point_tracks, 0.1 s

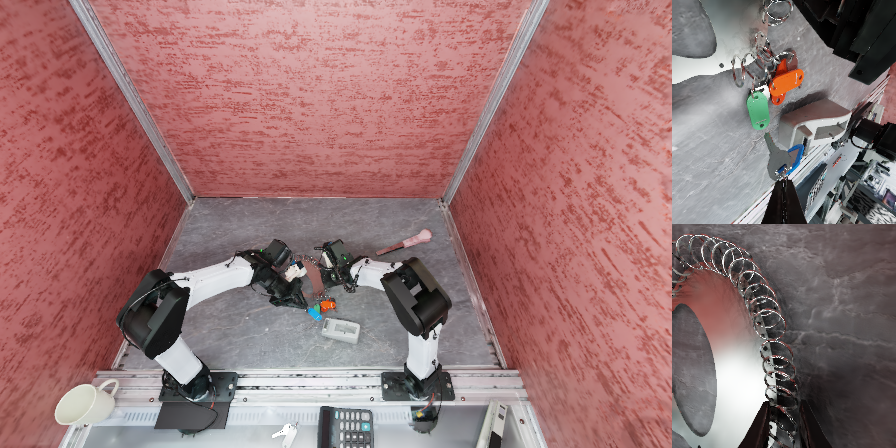R -29 192 971, -37 28 89, 89 -16 42, 20. L -101 250 837, 62 64 44, 75 -35 -56, 1. Camera 894, 2 -63 -78
0: (340.9, 273.5, 0.865)
1: (322.8, 278.7, 0.963)
2: (332.9, 276.0, 0.980)
10: (275.3, 283.5, 0.783)
11: (305.8, 304.0, 0.831)
12: (301.1, 305.3, 0.842)

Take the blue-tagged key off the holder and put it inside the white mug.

0: (342.0, 273.1, 0.866)
1: (328.3, 277.1, 0.972)
2: (333.4, 275.7, 0.979)
10: (270.1, 280.7, 0.769)
11: (301.2, 301.8, 0.817)
12: (296.8, 303.0, 0.828)
